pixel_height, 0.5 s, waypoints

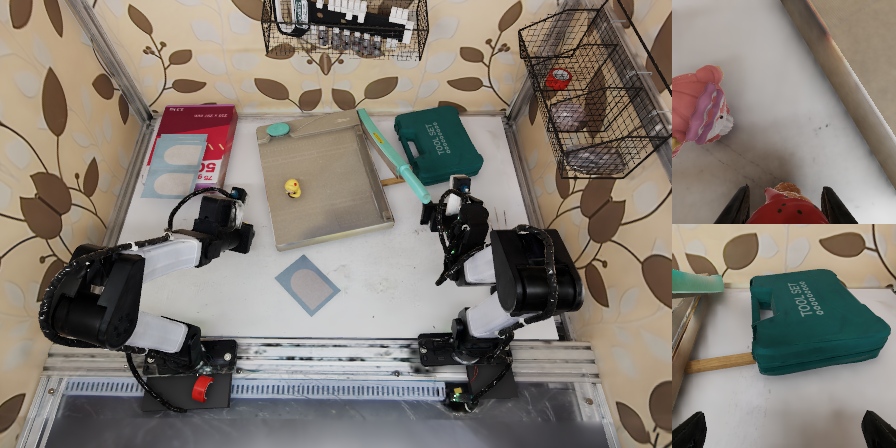R 252 821 541, -6 30 95, 100 4 5, 93. L -254 878 480, 15 81 57, 97 0 -26, 40. Camera 919, -2 87 50, 100 2 0

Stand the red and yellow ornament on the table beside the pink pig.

R445198098 L244235033498501500460
